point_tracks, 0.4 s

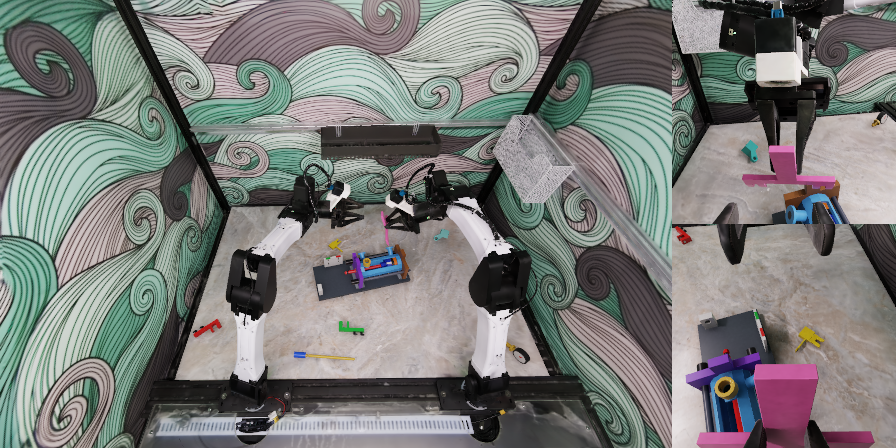R 170 -2 874, -81 30 50, 11 -77 63, 21. L 75 -39 842, 100 5 2, -3 81 -59, 42. Camera 905, -2 -64 -77
0: (425.0, 211.3, 0.813)
1: (388.7, 228.2, 0.861)
2: (388.6, 218.4, 0.887)
10: (321.4, 209.5, 0.840)
11: (360.3, 219.5, 0.823)
12: (359.8, 203.8, 0.860)

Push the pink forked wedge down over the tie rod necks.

0: (419.2, 207.8, 0.818)
1: (381.7, 220.7, 0.861)
2: (381.3, 215.7, 0.872)
10: (321.4, 209.6, 0.840)
11: (360.3, 219.4, 0.823)
12: (359.8, 203.9, 0.860)
